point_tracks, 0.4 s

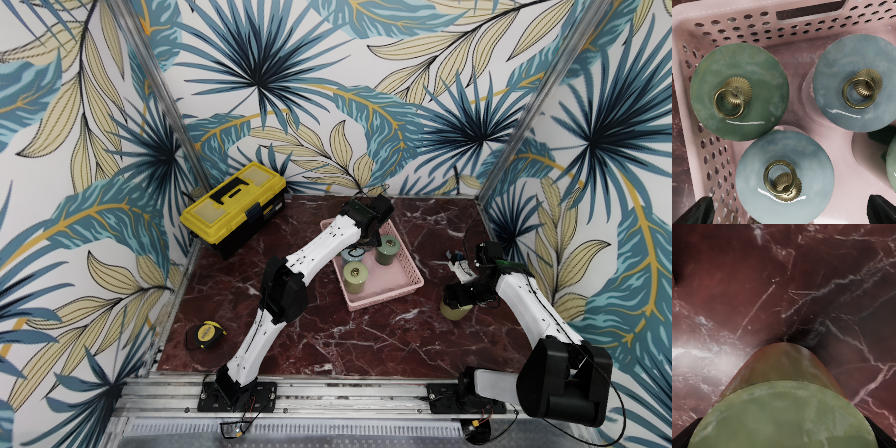R 371 225 842, -7 47 88, 98 -15 16, 80. L 61 57 896, -6 24 97, 99 -10 9, 89. Camera 880, 2 -62 -79
0: (480.1, 288.1, 0.736)
1: (444.1, 301.8, 0.834)
2: (474.1, 295.5, 0.850)
10: (360.6, 234.2, 0.780)
11: (371.7, 240.1, 0.901)
12: (338.1, 243.8, 0.891)

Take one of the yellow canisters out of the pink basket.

0: (477.8, 289.5, 0.751)
1: (447.9, 298.5, 0.856)
2: (465.1, 294.4, 0.866)
10: (359.4, 234.1, 0.782)
11: (369.8, 240.6, 0.904)
12: (336.3, 244.4, 0.891)
